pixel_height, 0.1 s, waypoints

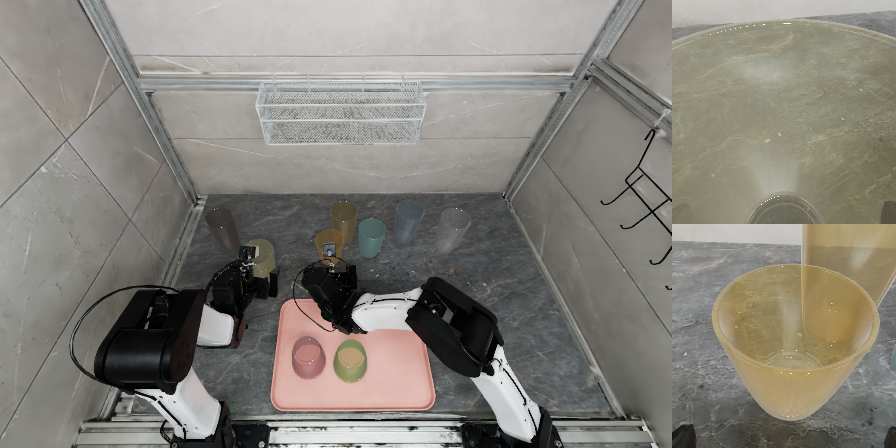R -18 740 462, -5 39 92, 100 0 6, 92. L -211 731 447, 18 41 90, 98 -1 -19, 92. Camera 800, 0 77 64, 100 0 0

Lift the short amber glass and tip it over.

R330257045500498498500 L261266074503500501501
